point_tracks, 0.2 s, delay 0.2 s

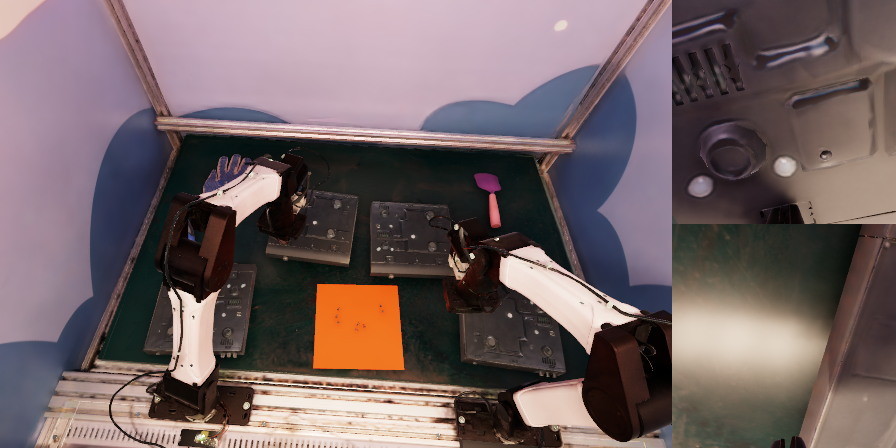R 270 184 812, -2 56 83, 100 -2 4, 4. L -128 40 932, -2 56 83, 93 31 -19, 4. Camera 851, 2 -55 -84
0: (477.5, 284.4, 0.712)
1: (453.6, 307.9, 0.811)
2: (464.4, 307.6, 0.812)
10: (280.4, 211.8, 0.832)
11: (289.7, 241.4, 0.929)
12: (281.0, 238.3, 0.934)

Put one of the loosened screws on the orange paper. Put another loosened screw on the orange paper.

0: (445.4, 293.5, 0.694)
1: (426.2, 315.9, 0.793)
2: (435.3, 315.0, 0.795)
10: (280.3, 214.0, 0.836)
11: (288.8, 243.3, 0.933)
12: (281.6, 240.8, 0.937)
